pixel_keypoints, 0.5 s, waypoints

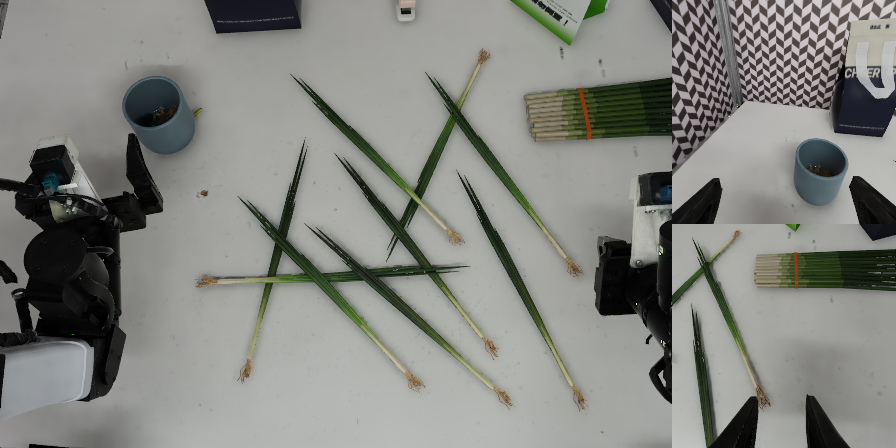R 311 24 808, -2 -42 91, 100 -6 -1, 30. L -274 -78 830, -15 -88 44, 98 -18 -1, 94. Camera 876, -6 -35 -93

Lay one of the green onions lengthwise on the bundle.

R748626515696660519732638524
